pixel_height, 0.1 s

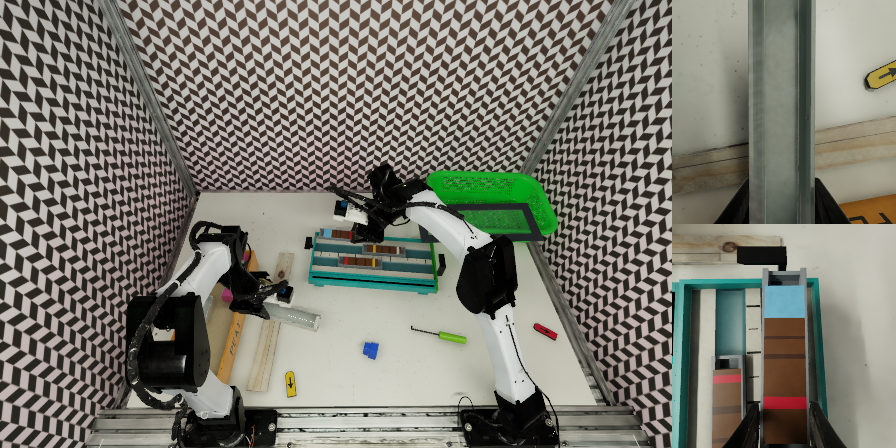R 58 749 576, -53 84 12, 12 -7 99, 30. L -163 780 371, 40 91 -10, -26 1 -97, 36. Camera 883, 0 77 63, 100 -1 0

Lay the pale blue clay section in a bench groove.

R354241111492497499487 L268308103500500500488
